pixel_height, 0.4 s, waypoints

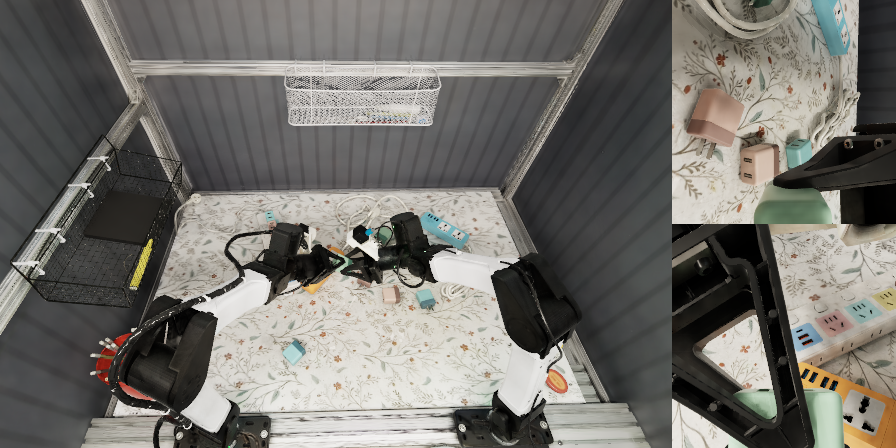R 29 730 465, -92 39 7, 12 10 99, 39. L 5 721 464, 75 51 41, 55 -83 3, 26. Camera 874, 0 77 64, 100 0 0

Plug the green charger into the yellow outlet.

R347265144500500500527 L337264153500500500475
